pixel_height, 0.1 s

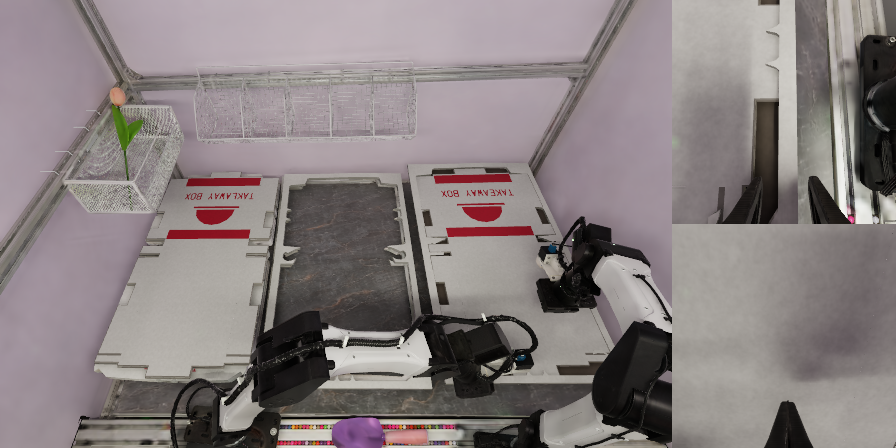R 463 780 344, 1 100 9, 100 -1 0, 0. L 280 792 196, 58 82 0, 1 0 -100, 36. Camera 876, -3 79 61, 100 3 0

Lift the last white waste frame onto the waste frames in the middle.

R544315074495500502500 L486377082501500499499
